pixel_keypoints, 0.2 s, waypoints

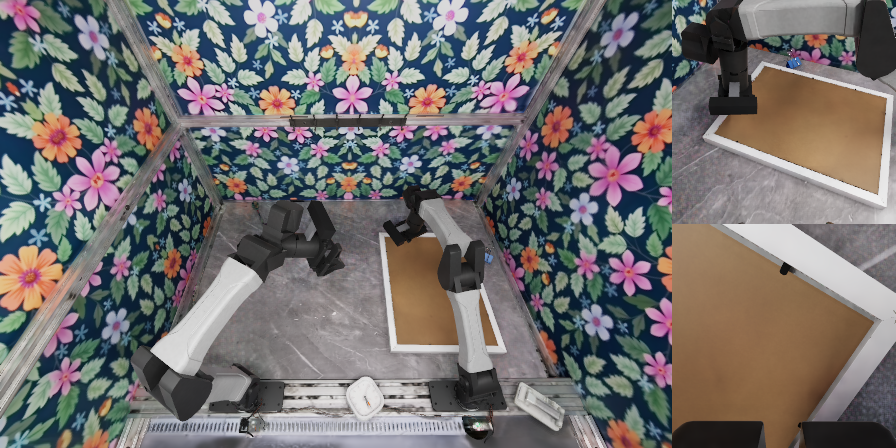R 303 44 1057, -5 55 83, -47 -75 47, 0. L 0 86 712, 82 6 57, 36 71 -60, 58. Camera 903, -1 -63 -78

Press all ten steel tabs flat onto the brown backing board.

R604487499595516501592510501 L459550500505566503495534497
